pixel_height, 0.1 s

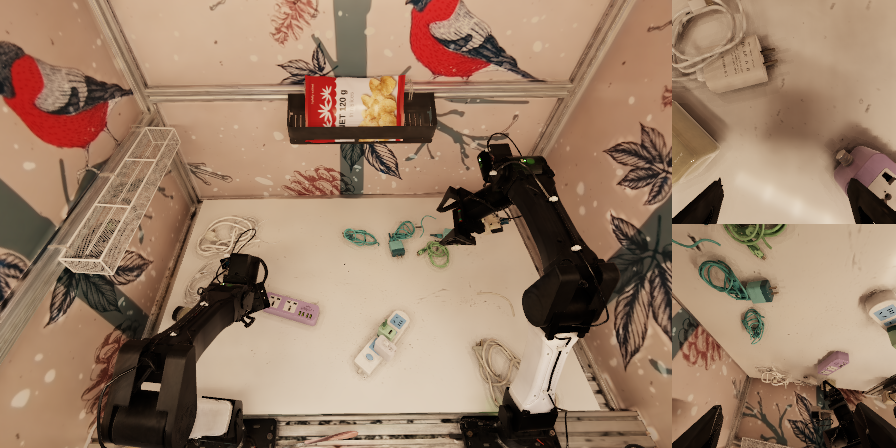R 263 642 535, -50 85 17, -8 15 -98, 93. L -258 813 409, -26 88 40, 90 7 43, 86. Camera 882, -1 77 64, 100 1 0

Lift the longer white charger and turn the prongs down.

R444225240 L223294067520479504500
